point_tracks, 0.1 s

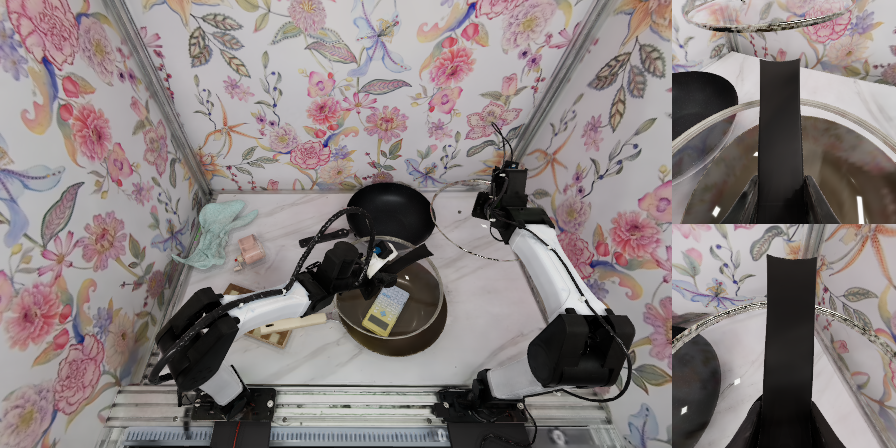R 421 -52 820, 35 -19 92, 92 27 -30, 33. L 137 124 789, 85 -5 52, 40 70 -59, 33. Camera 885, -1 -63 -77
0: (498.9, 211.2, 0.710)
1: (482.1, 202.1, 0.828)
2: (503.3, 207.0, 0.812)
10: (350.5, 278.3, 0.727)
11: (394.1, 280.1, 0.774)
12: (384.0, 263.9, 0.805)

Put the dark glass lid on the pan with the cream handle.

0: (498.8, 211.1, 0.710)
1: (488.6, 203.5, 0.823)
2: (496.6, 205.4, 0.817)
10: (354.4, 285.2, 0.732)
11: (395.1, 281.5, 0.785)
12: (391.3, 275.2, 0.797)
